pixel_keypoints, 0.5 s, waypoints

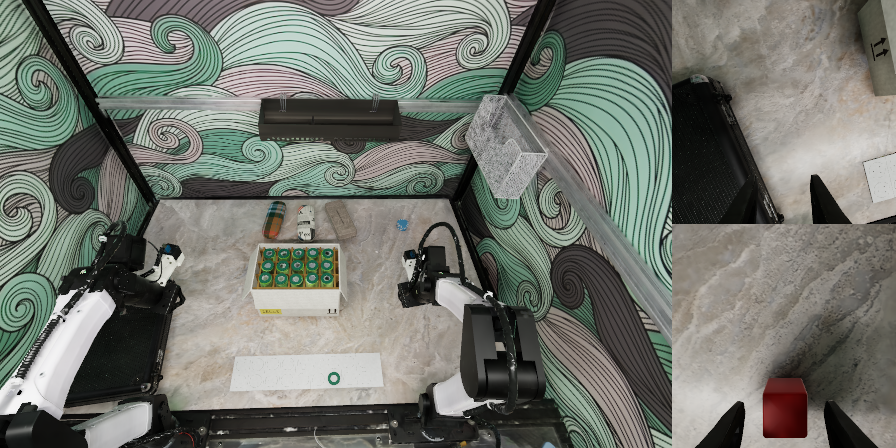R 215 203 921, -12 28 95, 97 -16 17, 55. L -390 179 761, 7 34 94, 97 19 -14, 34. Camera 865, 2 -65 -76

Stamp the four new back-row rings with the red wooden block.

R600593399567604411596595414 L306601500349615499327608501
